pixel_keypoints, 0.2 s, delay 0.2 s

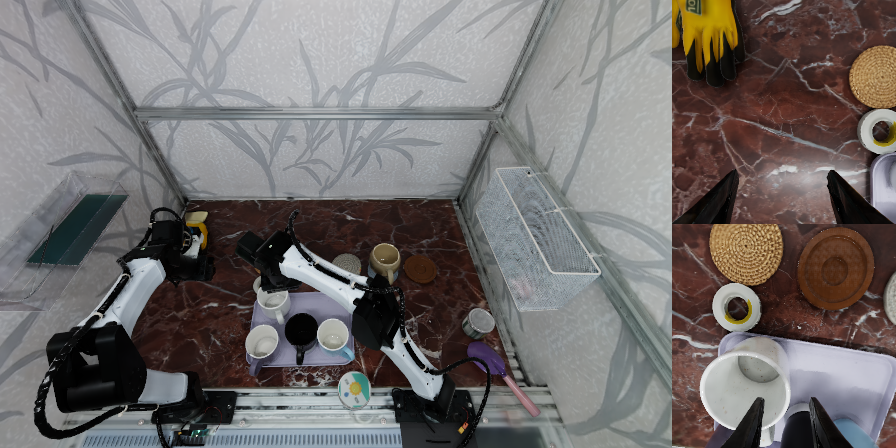R -146 172 834, -4 43 90, 98 -13 11, 38. L -399 139 863, 0 26 96, 100 0 0, 70. Camera 883, 0 -64 -77

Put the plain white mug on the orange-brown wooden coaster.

R444587551440607543462601541 L345563500379570500352570500
